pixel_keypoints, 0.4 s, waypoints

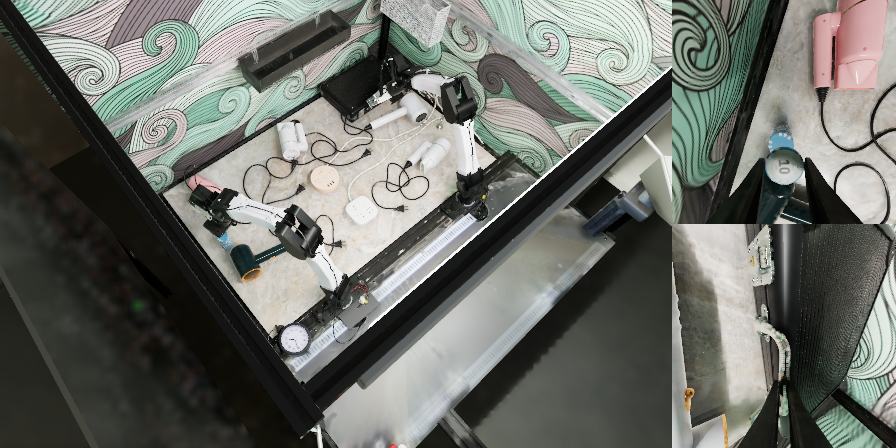R 186 -528 1762, -38 0 93, -53 -82 -22, 9. L -384 8 1419, -32 27 91, 52 -75 41, 39. Camera 1401, 1 -45 -89

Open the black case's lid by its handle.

R563286476548299475545293476 L403472502408478502397491508
